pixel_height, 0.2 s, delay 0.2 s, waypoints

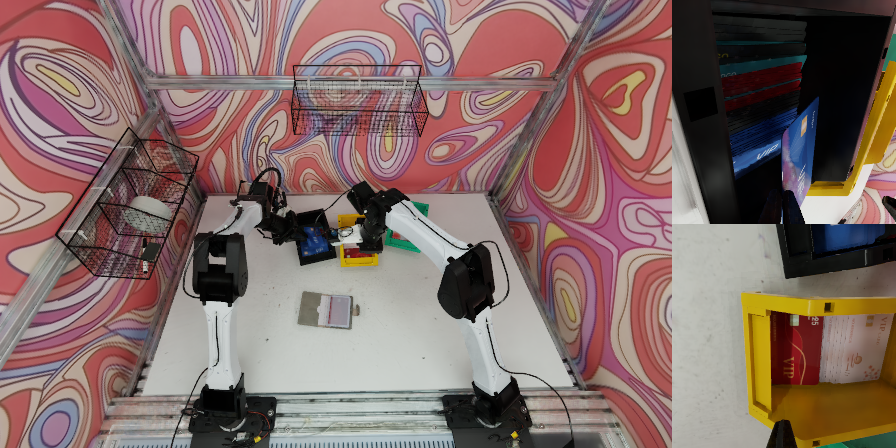R 81 761 545, -14 97 21, -6 -23 97, 0. L -104 797 613, 68 72 16, 69 -70 21, 0. Camera 878, 0 77 64, 100 0 0

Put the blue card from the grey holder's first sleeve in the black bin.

R363247115499500500500 L306236076502500500499
